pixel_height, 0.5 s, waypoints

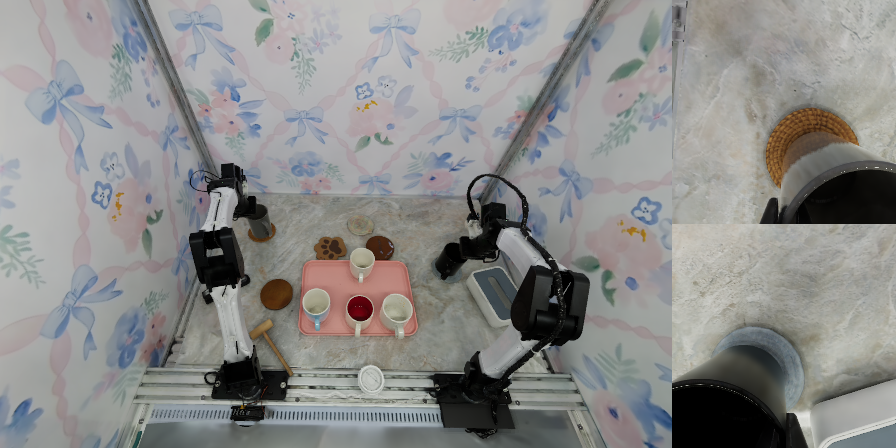R 451 790 511, 2 95 32, 100 0 -7, 6. L -319 779 676, -4 91 41, 99 0 10, 8. Camera 902, 1 78 63, 100 -1 0

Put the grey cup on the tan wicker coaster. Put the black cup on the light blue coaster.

R466254112500500500494 L247212127502500500492
